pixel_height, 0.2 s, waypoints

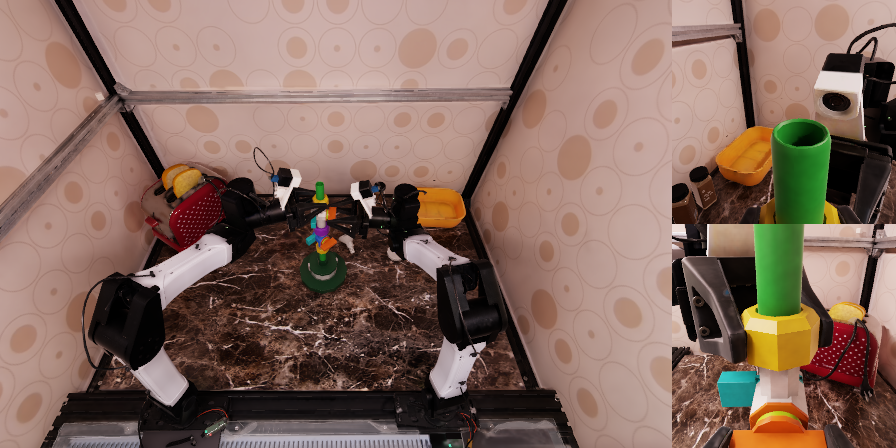R -2 590 525, -100 -2 7, 7 0 100, 46. L -38 541 526, 95 -1 32, 32 1 -95, 35. Camera 878, 1 77 64, 100 -1 0

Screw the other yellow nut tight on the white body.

R334215287499493500489 L319205330496528503489
